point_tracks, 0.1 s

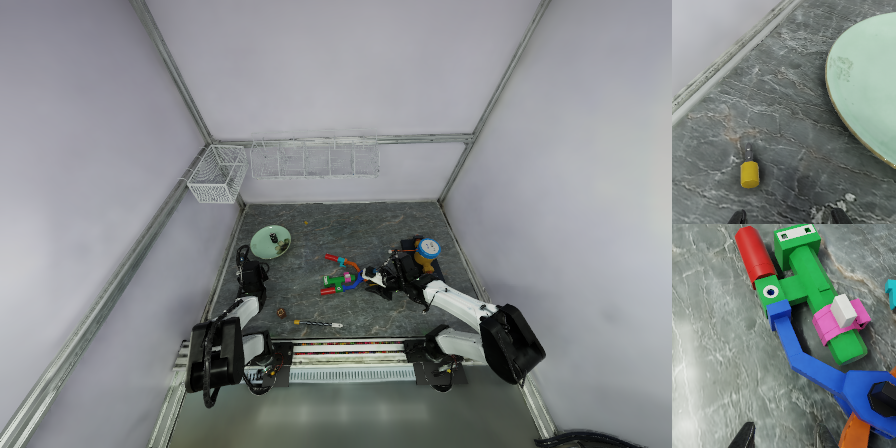R 131 248 832, -74 27 62, 23 -76 61, 28. L -365 199 895, -48 -20 85, 83 -43 36, 36. Camera 889, -1 -62 -78
0: (396.4, 283.3, 0.758)
1: (368.0, 292.0, 0.818)
2: (369.6, 280.6, 0.847)
10: (254.8, 282.9, 0.792)
11: (257.0, 267.2, 0.905)
12: (244.1, 273.9, 0.884)

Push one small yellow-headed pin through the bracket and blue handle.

0: (396.4, 283.3, 0.758)
1: (368.1, 292.1, 0.818)
2: (369.8, 280.4, 0.848)
10: (254.2, 285.1, 0.797)
11: (254.1, 269.9, 0.907)
12: (241.5, 277.7, 0.884)
